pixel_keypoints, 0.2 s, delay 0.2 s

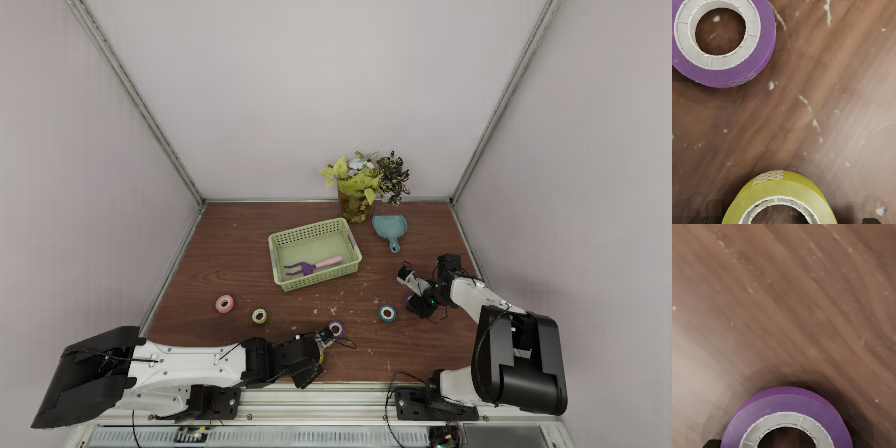R 260 255 797, -23 42 88, 71 -54 45, 54. L -63 379 691, 41 35 84, 57 63 -53, 67. Camera 794, -2 -65 -76

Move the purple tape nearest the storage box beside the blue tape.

R600607500570631494587601506 L454706501483711513473686488
